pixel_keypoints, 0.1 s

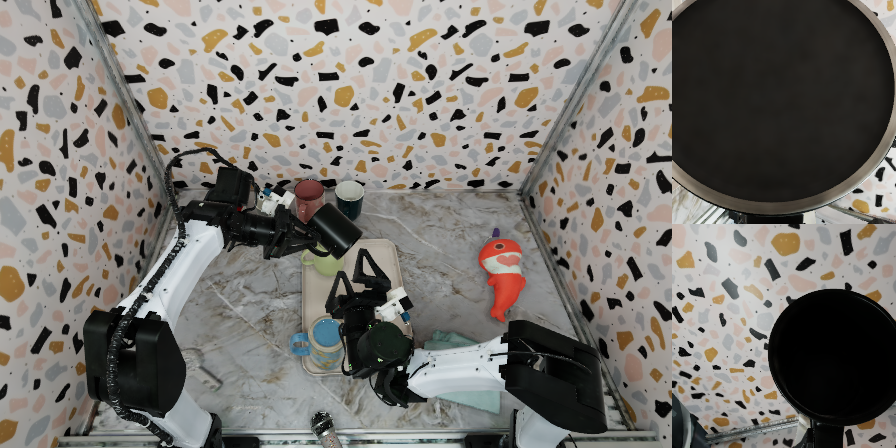R 32 82 722, -9 -84 53, -42 52 75, 94. L -46 30 754, 90 17 41, 42 -60 -68, 15. Camera 882, 1 -64 -77

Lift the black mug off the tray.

R521656507526544504501585511 L419499495481507498477514486
